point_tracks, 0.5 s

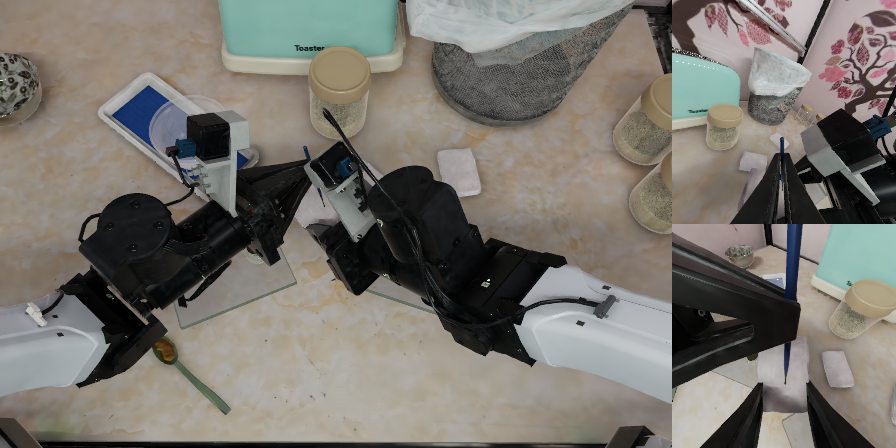R -6 -4 638, -58 -27 77, 71 -62 32, 44. L -34 -52 582, 75 -58 32, 62 47 -63, 2. Camera 695, 3 -43 -90
0: (402.1, 253.6, 0.547)
1: (310.6, 238.1, 0.628)
2: (350.9, 203.1, 0.649)
10: (207.1, 241.3, 0.543)
11: (309.4, 177.9, 0.575)
12: (296.7, 169.0, 0.589)

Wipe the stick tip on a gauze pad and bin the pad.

0: (402.1, 253.5, 0.547)
1: (314.2, 234.9, 0.630)
2: (347.8, 205.7, 0.647)
10: (211.0, 253.2, 0.566)
11: (307.3, 189.3, 0.598)
12: (296.1, 181.5, 0.611)
